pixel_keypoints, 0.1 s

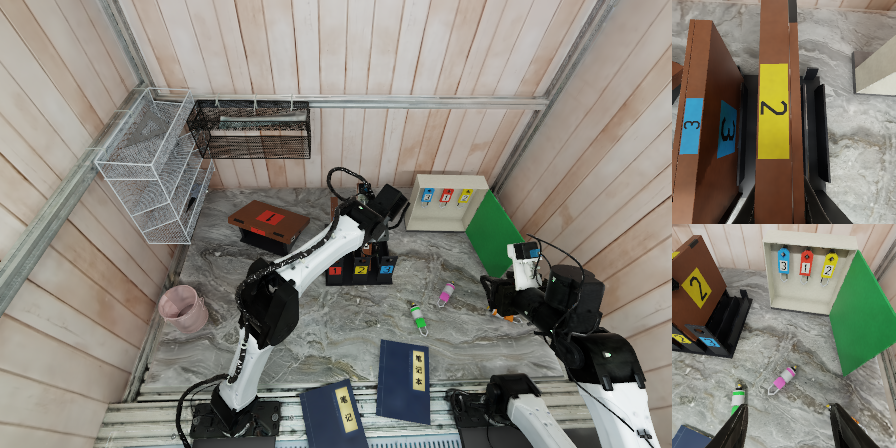R 358 120 693, -14 -30 94, 99 -12 11, 59. L 81 15 866, 2 3 100, 100 -7 -2, 22. Camera 878, 1 -62 -78

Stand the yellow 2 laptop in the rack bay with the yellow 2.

R701625500643585499678577500 L531513522529515520521514518
